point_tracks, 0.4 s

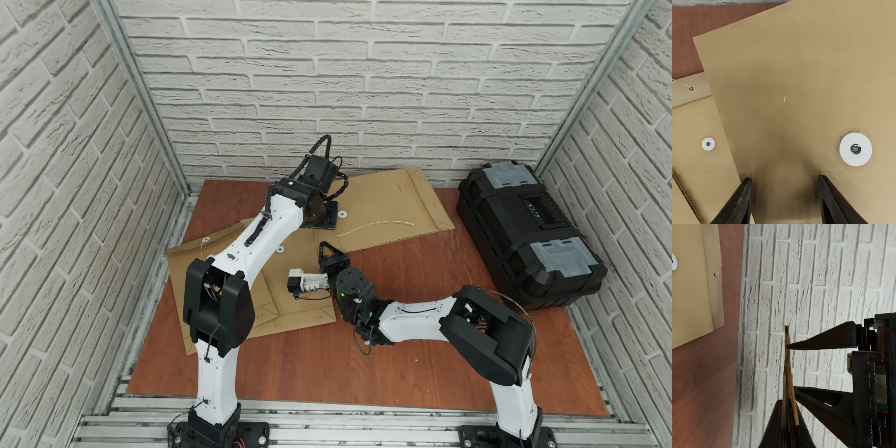R -28 57 871, -36 -70 62, -7 -65 -76, 5. L -38 -13 911, 12 14 98, 99 8 -13, 48. Camera 889, 1 -63 -78
0: (342.9, 287.0, 0.797)
1: (325.1, 250.3, 0.881)
2: (324.2, 244.3, 0.862)
10: (312.5, 210.5, 0.793)
11: (334.2, 220.0, 0.906)
12: (307.9, 218.0, 0.915)

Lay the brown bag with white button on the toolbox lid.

0: (370.6, 272.0, 0.797)
1: (359.8, 233.0, 0.881)
2: (359.9, 227.9, 0.865)
10: (285.5, 204.8, 0.788)
11: (308.0, 214.8, 0.904)
12: (281.6, 211.6, 0.909)
